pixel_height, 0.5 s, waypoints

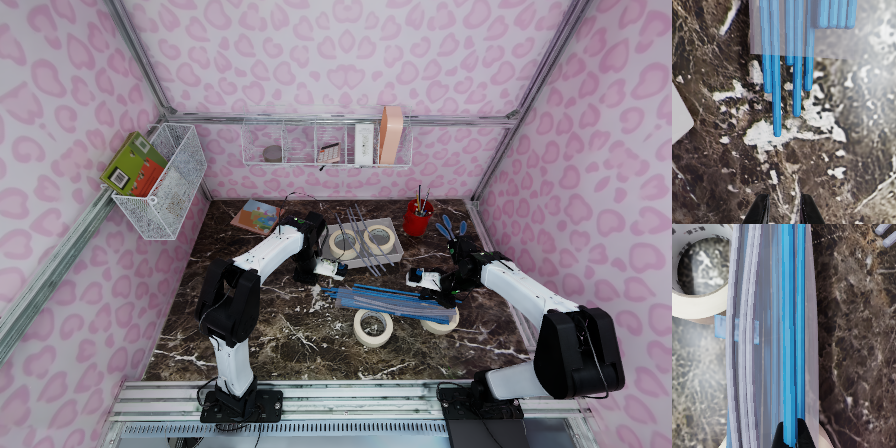R 259 773 366, -49 87 7, 16 1 99, 2. L -68 773 418, 13 99 -4, -15 -2 -99, 18. Camera 871, 0 77 64, 100 0 0

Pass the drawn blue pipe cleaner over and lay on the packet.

R421301083500500500498 L311281098501503499500
